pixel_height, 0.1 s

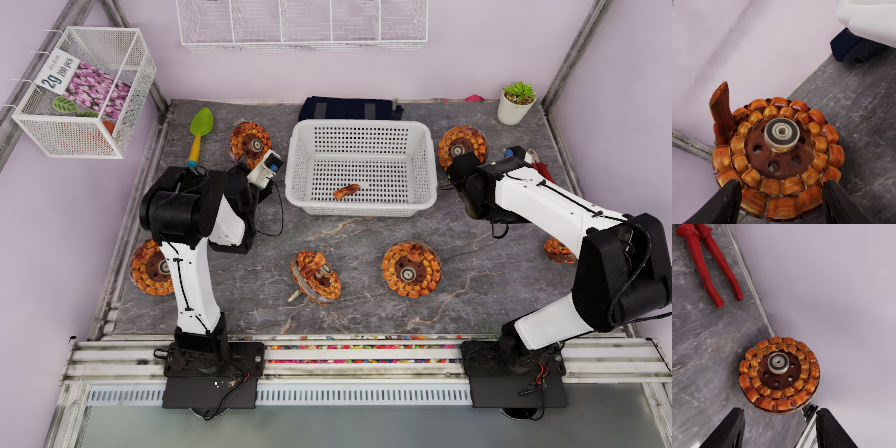R 402 699 453, 83 49 27, 56 -73 -39, 44. L -224 792 651, -1 17 99, 69 71 -11, 51. Camera 872, -1 86 51, 100 2 0

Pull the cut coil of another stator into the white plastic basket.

R539208173500500500499 L252164080500500500499
